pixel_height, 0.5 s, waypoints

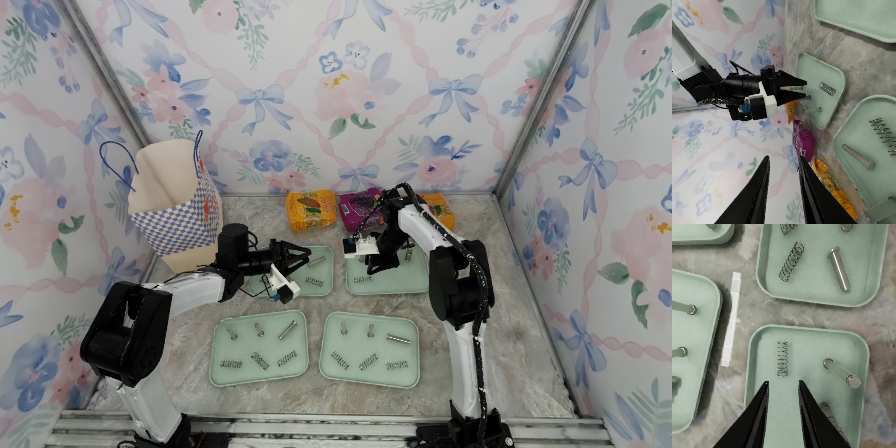R 69 807 522, -41 91 -7, -12 2 99, 31. L -103 719 500, 92 24 30, -25 97 -3, 30. Camera 878, -3 76 64, 100 3 0

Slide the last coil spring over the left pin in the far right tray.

R369277022500500500499 L305256158500500500501
